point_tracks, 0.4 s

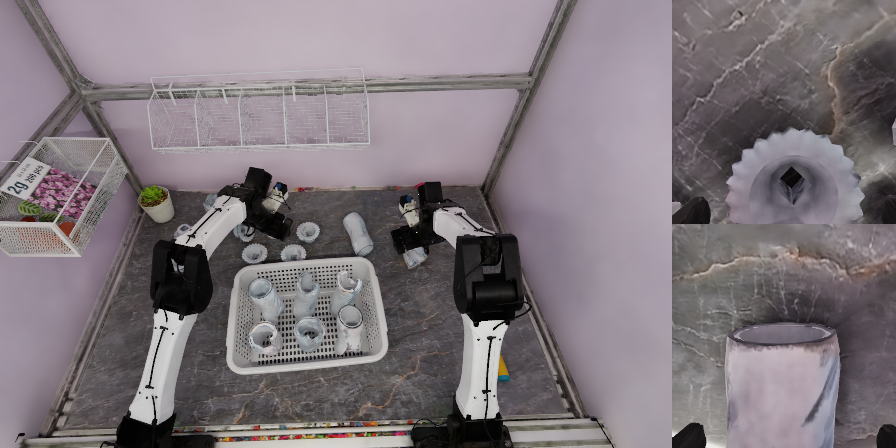R 216 51 1037, -13 29 95, 95 -25 21, 88. L -183 11 1070, 20 29 94, 89 34 -29, 88. Camera 876, -1 -64 -77
0: (426.3, 230.1, 0.923)
1: (393.9, 246.7, 1.026)
2: (427.8, 236.9, 1.048)
10: (258.3, 215.2, 0.958)
11: (290.1, 234.2, 1.054)
12: (259.4, 221.6, 1.086)

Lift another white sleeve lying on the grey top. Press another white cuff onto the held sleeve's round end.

0: (422.4, 229.0, 0.941)
1: (391.0, 244.6, 1.044)
2: (424.7, 234.6, 1.066)
10: (260.3, 215.5, 0.968)
11: (291.9, 233.6, 1.065)
12: (261.4, 221.0, 1.096)
